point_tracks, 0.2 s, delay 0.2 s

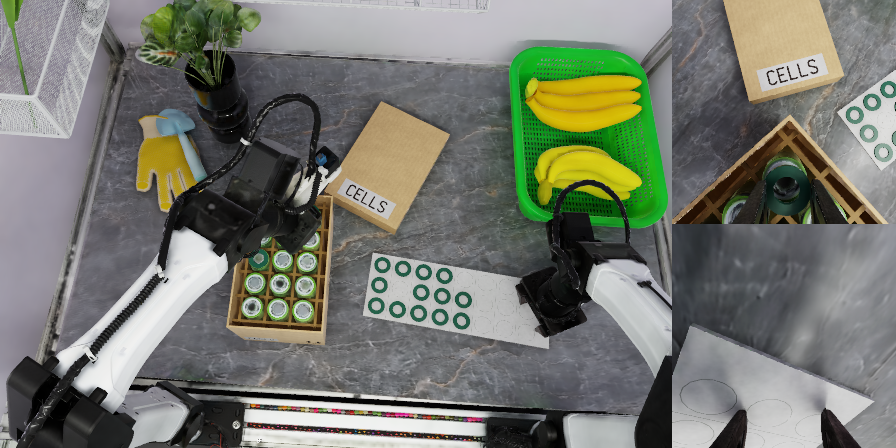R 354 161 882, -2 44 90, 36 84 -41, 50. L -46 -17 780, 38 -5 93, 69 68 -24, 30. Camera 901, 0 -34 -94
0: (562.7, 292.6, 0.774)
1: (523.3, 296.3, 0.896)
2: (543.8, 332.0, 0.868)
10: (269.3, 216.1, 0.669)
11: (317.8, 224.0, 0.774)
12: (296.7, 203.0, 0.786)

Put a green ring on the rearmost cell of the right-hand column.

0: (562.3, 292.4, 0.777)
1: (523.9, 296.2, 0.899)
2: (544.0, 331.7, 0.870)
10: (272.2, 216.7, 0.681)
11: (317.3, 226.5, 0.787)
12: (298.1, 207.4, 0.799)
